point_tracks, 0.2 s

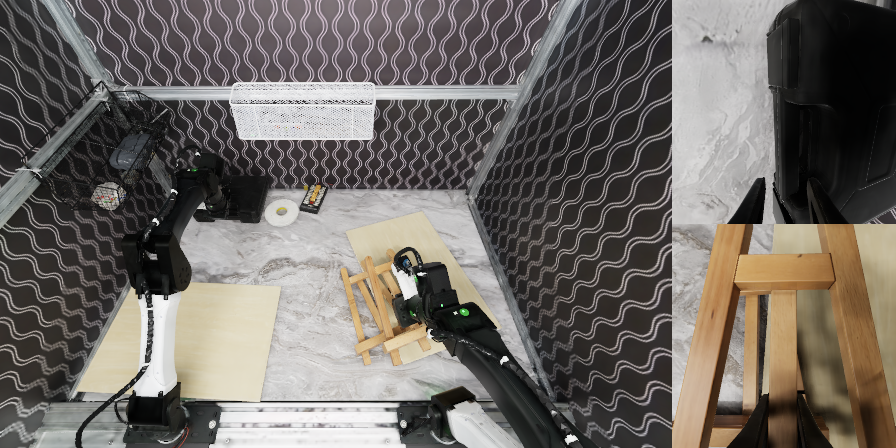R 164 192 725, -20 10 97, 94 -27 22, 19. L -377 -42 954, -16 28 95, 2 -96 29, 33. Camera 800, 0 -63 -78
0: (425.4, 309.5, 0.608)
1: (394.4, 303.1, 0.721)
2: (408.0, 298.0, 0.730)
10: (213.4, 198.0, 0.840)
11: (223.2, 203.8, 0.961)
12: (221.0, 218.8, 0.946)

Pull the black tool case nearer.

0: (425.5, 309.4, 0.608)
1: (397.1, 302.1, 0.723)
2: (405.5, 298.9, 0.728)
10: (215.2, 200.5, 0.863)
11: (224.6, 205.7, 0.985)
12: (222.4, 220.8, 0.969)
